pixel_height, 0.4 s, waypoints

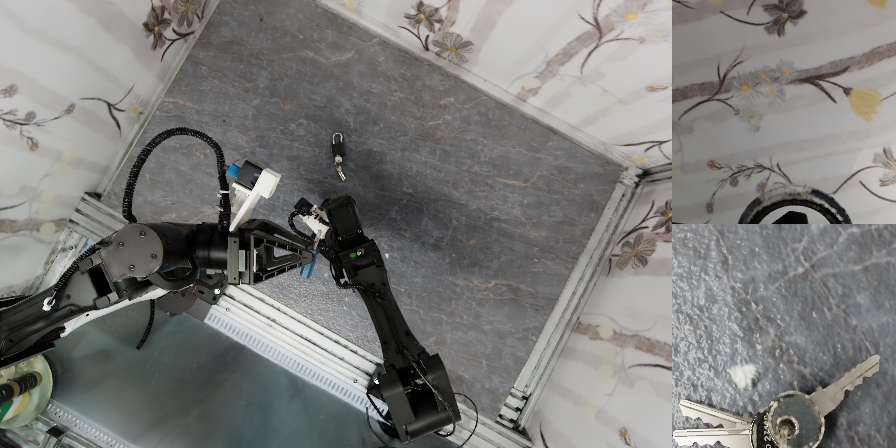R -28 893 37, -40 88 26, 64 7 77, 28. L -34 487 -14, 100 -4 -7, -5 -97 -24, 37. Camera 920, 1 100 5, 100 -1 0

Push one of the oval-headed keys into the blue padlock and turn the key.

R324229062486521490501 L307254432500500500488
